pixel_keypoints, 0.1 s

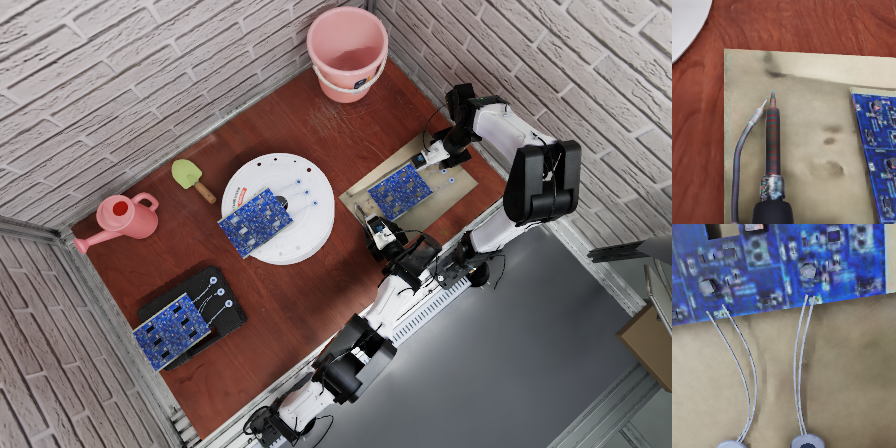R 299 -184 930, -8 26 96, -42 -89 20, 36. L 108 7 909, -39 -63 67, 82 -56 -5, 48. Camera 918, 0 -22 -98

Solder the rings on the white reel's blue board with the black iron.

R621374500606416501599396499 L558550507547495508525518507
